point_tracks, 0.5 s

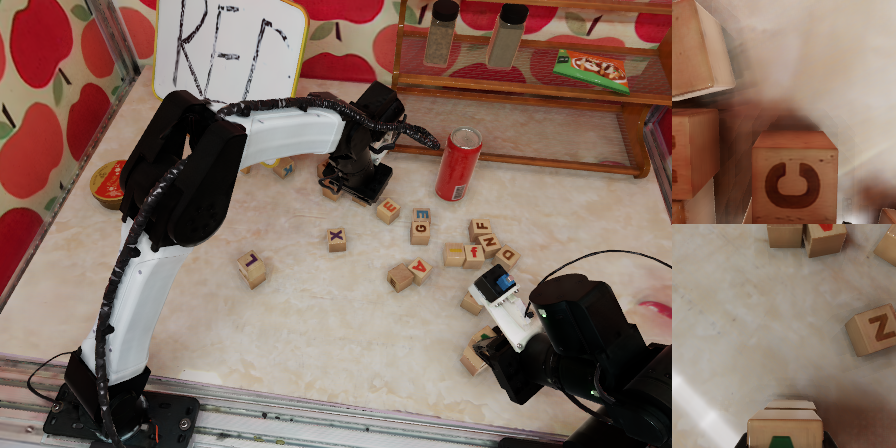R 203 158 625, -34 6 94, 81 -48 33, 30. L 50 -59 857, 18 31 93, 83 47 -32, 39. Camera 695, 0 -57 -82
0: (561.4, 363.0, 0.513)
1: (476.2, 354.5, 0.617)
2: (502.7, 333.4, 0.633)
10: (353.4, 162.8, 0.745)
11: (377.2, 198.6, 0.847)
12: (349.8, 184.2, 0.866)

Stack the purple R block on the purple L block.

0: (560.7, 363.7, 0.515)
1: (471.6, 357.8, 0.617)
2: (506.5, 330.1, 0.638)
10: (353.3, 162.2, 0.745)
11: (372.4, 195.3, 0.851)
12: (354.7, 186.1, 0.863)
